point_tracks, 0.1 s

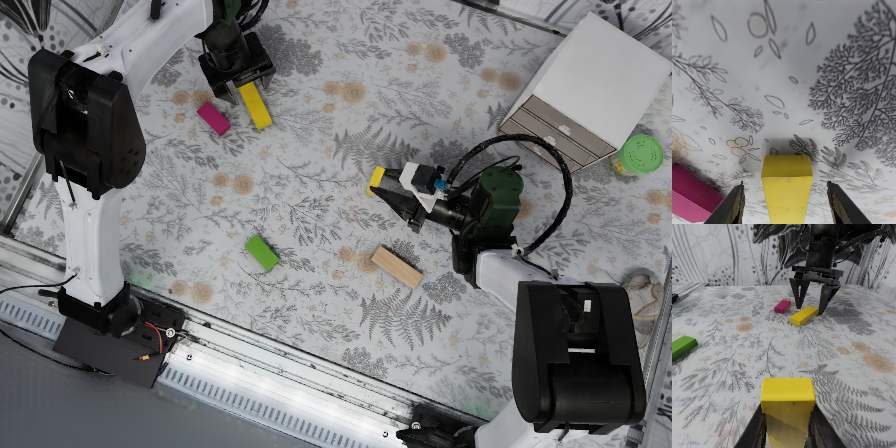R 75 -69 721, -89 -39 23, 42 -90 13, 29. L -158 -241 790, 8 29 95, 90 -44 5, 59. Camera 768, 0 -15 -99
0: (451.1, 209.6, 0.693)
1: (375.3, 195.0, 0.718)
2: (387.5, 168.7, 0.724)
10: (226.6, 44.7, 0.675)
11: (268.0, 80.5, 0.792)
12: (228.1, 99.2, 0.788)

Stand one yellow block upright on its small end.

0: (451.0, 210.6, 0.694)
1: (376.9, 192.8, 0.721)
2: (386.1, 173.1, 0.726)
10: (228.1, 46.2, 0.680)
11: (268.3, 82.7, 0.797)
12: (228.9, 100.5, 0.792)
